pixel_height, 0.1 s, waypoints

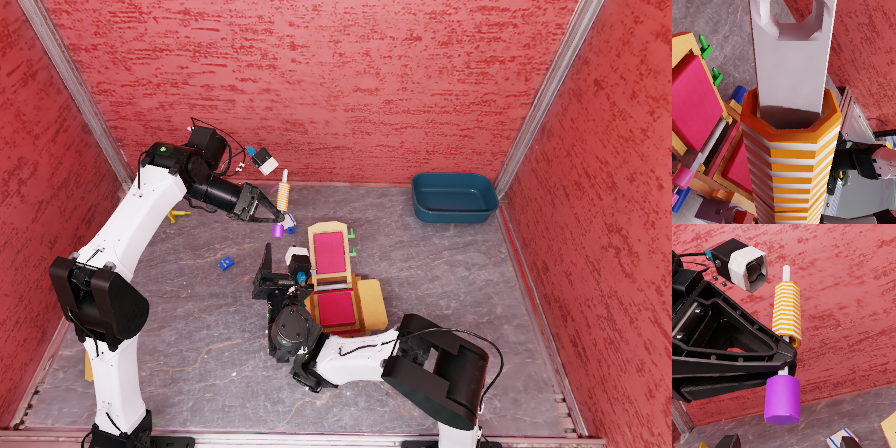R -92 614 431, -11 -17 98, 92 35 16, 42. L -104 592 496, 87 49 -7, 37 -74 -56, 12. Camera 872, 2 78 63, 100 -2 0

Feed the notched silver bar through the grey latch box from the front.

R280251256499500498501 L278215283503500499488
